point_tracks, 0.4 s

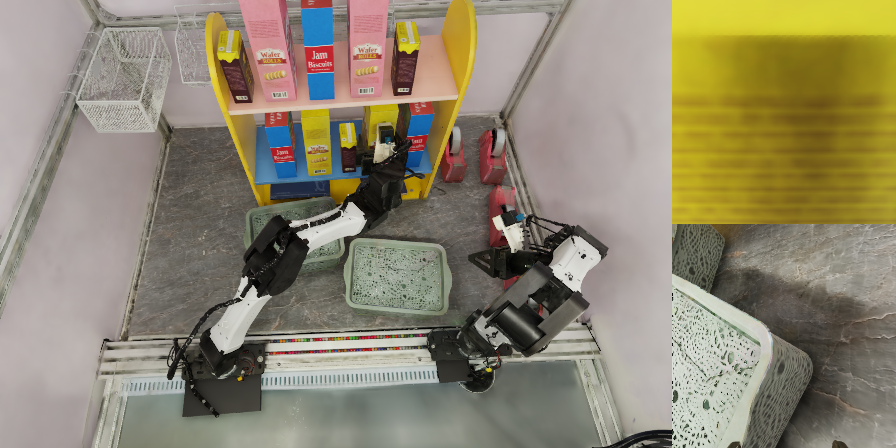R 342 80 909, -68 -7 73, 73 -8 67, 40. L 105 -215 950, -9 -88 47, 100 -8 4, 83. Camera 992, -2 -47 -88
0: (530.9, 264.5, 0.821)
1: (472.0, 259.1, 0.888)
2: (484.1, 255.6, 0.929)
10: (385.0, 177.5, 0.893)
11: (398.0, 136.7, 0.952)
12: (357.4, 139.8, 0.948)

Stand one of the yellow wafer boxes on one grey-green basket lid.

0: (530.9, 264.5, 0.821)
1: (472.0, 259.2, 0.889)
2: (484.0, 255.6, 0.929)
10: (385.2, 177.6, 0.894)
11: (398.4, 137.0, 0.952)
12: (358.2, 139.8, 0.949)
